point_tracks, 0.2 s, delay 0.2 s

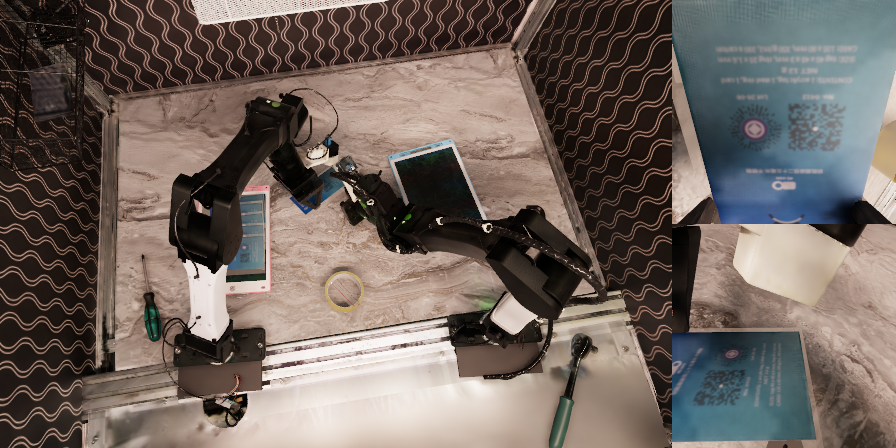R 24 -82 916, -47 -41 78, 79 -59 17, 0. L -67 -63 902, 30 57 76, 57 54 -62, 75. Camera 918, -2 -31 -95
0: (374.5, 208.7, 0.822)
1: (342.9, 191.5, 0.914)
2: (349.7, 186.6, 0.917)
10: (286.3, 160.1, 0.810)
11: (317.9, 207.1, 0.872)
12: (296.4, 186.6, 0.932)

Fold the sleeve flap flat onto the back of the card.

0: (388.1, 218.0, 0.799)
1: (353.6, 199.1, 0.889)
2: (360.4, 194.0, 0.892)
10: (281.9, 163.6, 0.806)
11: (310.9, 208.8, 0.876)
12: (293.3, 189.4, 0.925)
